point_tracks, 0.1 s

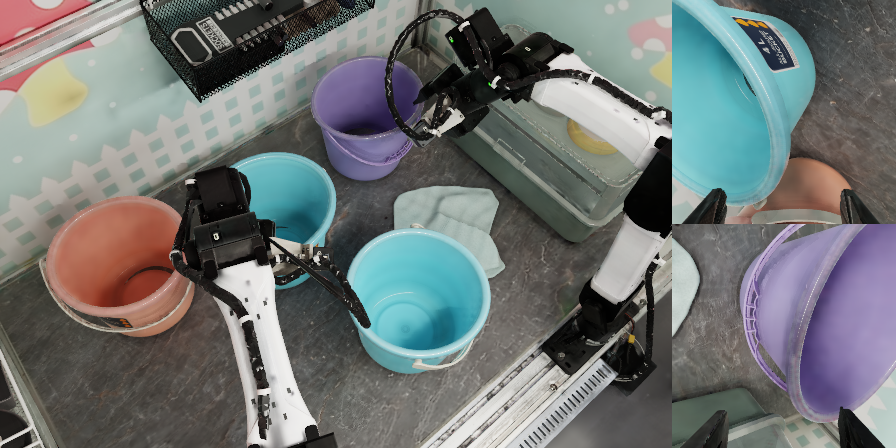R 171 -197 990, -42 13 90, -64 -74 -19, 59. L -119 54 831, 1 11 99, -2 99 -11, 58. Camera 962, 0 -52 -86
0: (474.7, 90.6, 0.882)
1: (444.8, 130.9, 0.998)
2: (418.0, 96.5, 0.982)
10: (243.2, 255.6, 0.712)
11: (256.0, 286.0, 0.827)
12: (257.9, 234.2, 0.835)

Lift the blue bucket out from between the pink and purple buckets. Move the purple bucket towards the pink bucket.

0: (472.7, 91.1, 0.884)
1: (442.9, 131.0, 1.000)
2: (416.5, 97.1, 0.985)
10: (243.5, 255.1, 0.715)
11: (256.4, 285.1, 0.830)
12: (258.2, 233.7, 0.838)
